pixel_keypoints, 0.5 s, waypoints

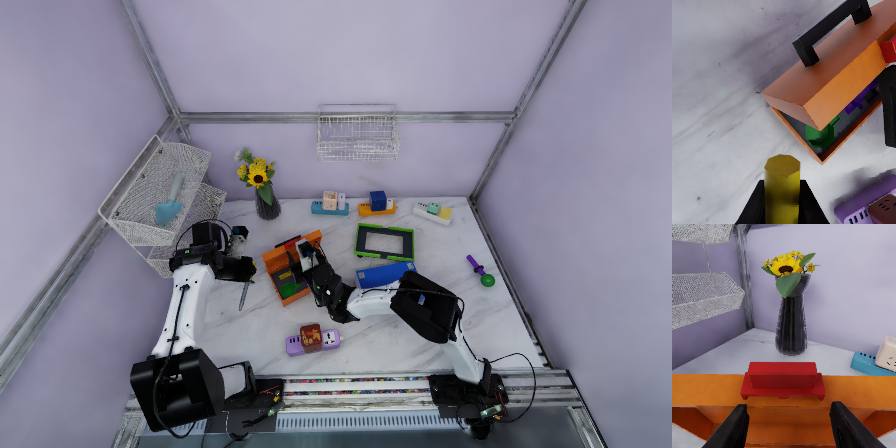R -120 83 856, -53 -65 55, 85 -41 33, 57. L -252 135 799, 25 22 94, 96 4 -26, 20. Camera 874, 0 -64 -77

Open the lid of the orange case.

R481583484449544472475526477 L388564500418569503410568498
